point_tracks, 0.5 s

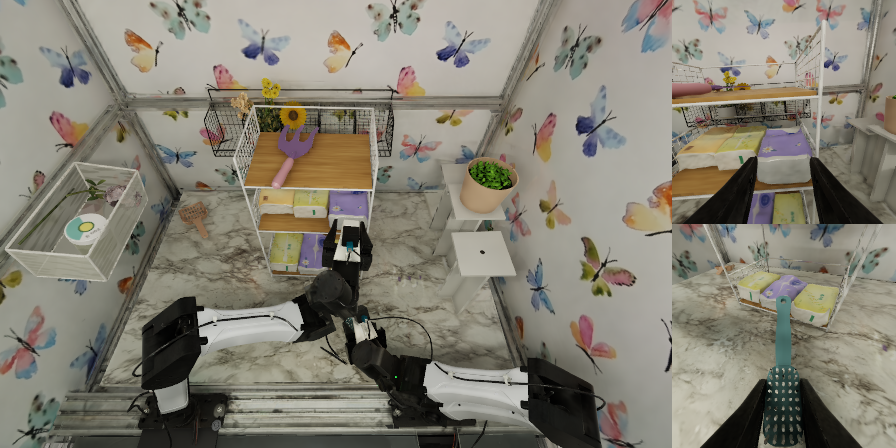R 44 266 817, -38 -36 85, 91 -30 28, 33. L 28 6 688, 8 -87 49, 100 10 0, 52. Camera 889, 1 -62 -78
0: (374.8, 356.8, 0.715)
1: (343.6, 327.9, 0.810)
2: (361.6, 320.0, 0.825)
10: (345.0, 277.9, 0.629)
11: (364.5, 228.3, 0.688)
12: (332.7, 225.2, 0.687)

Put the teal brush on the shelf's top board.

0: (383.2, 343.9, 0.682)
1: (351.6, 316.9, 0.779)
2: (358.1, 312.8, 0.785)
10: (303.9, 278.1, 0.621)
11: (331.3, 231.7, 0.686)
12: (299.7, 227.2, 0.691)
